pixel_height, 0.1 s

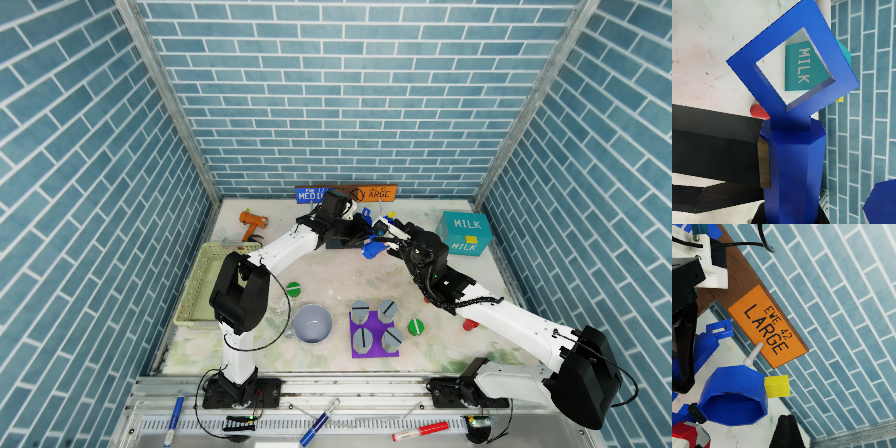R 175 584 495, -17 15 97, 56 -80 22, 0. L 115 677 531, 80 53 28, 56 -83 -4, 23. Camera 883, 1 77 64, 100 -1 0

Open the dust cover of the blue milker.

R398225293498499497500 L371233206500500500477
